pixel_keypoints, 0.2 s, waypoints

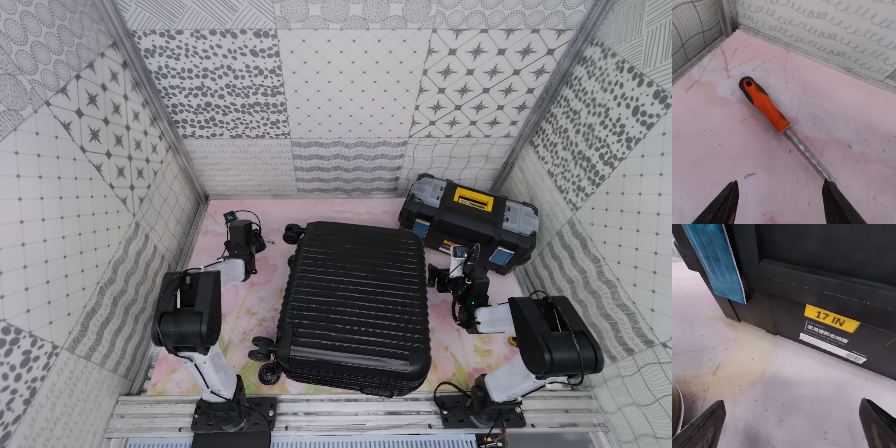R 346 136 954, -2 -41 91, 100 -1 2, 92. L -293 48 988, -25 -25 94, 91 -40 14, 56. Camera 895, 0 -62 -78

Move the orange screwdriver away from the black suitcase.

L409522531419510532403529531
